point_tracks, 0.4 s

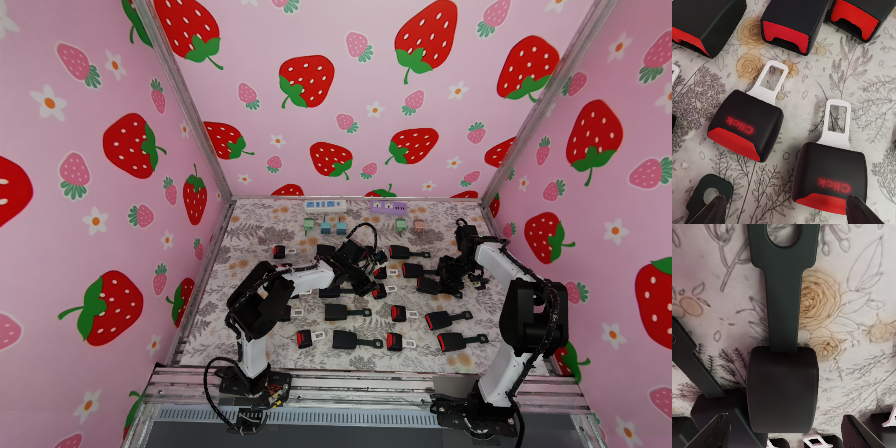R 348 197 921, -27 56 78, -25 74 -62, 65. L 118 188 933, 61 29 74, 38 71 -59, 70. Camera 903, -1 -63 -78
0: (461.1, 266.5, 0.827)
1: (439.0, 271.4, 0.947)
2: (438.7, 293.5, 0.894)
10: (350.3, 273.5, 0.844)
11: (376.6, 290.0, 0.906)
12: (364.7, 268.2, 0.959)

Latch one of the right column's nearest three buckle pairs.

0: (461.0, 266.5, 0.827)
1: (439.0, 271.4, 0.947)
2: (438.7, 293.5, 0.895)
10: (350.0, 276.8, 0.839)
11: (377.7, 295.8, 0.890)
12: (368.9, 272.1, 0.946)
